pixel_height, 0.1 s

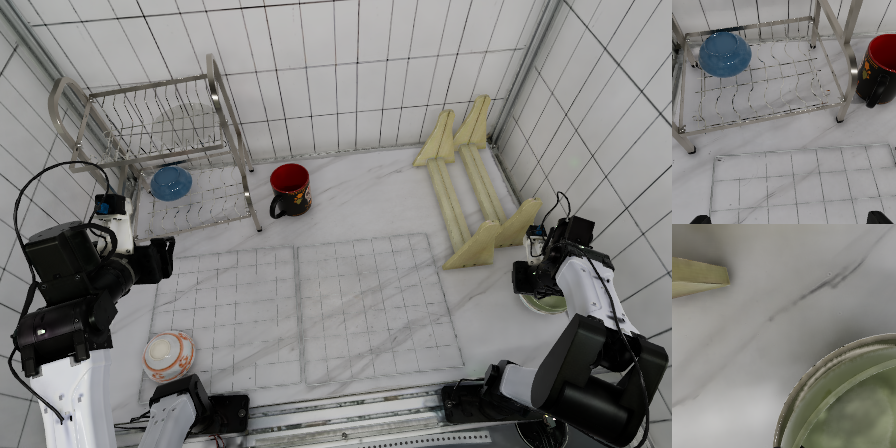R 408 789 348, 7 96 28, 99 -3 -13, 4. L -348 555 330, -3 58 82, 100 0 4, 69. Camera 864, -2 83 55, 100 3 0

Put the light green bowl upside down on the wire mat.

R535273129502500498496 L148244309500500500501
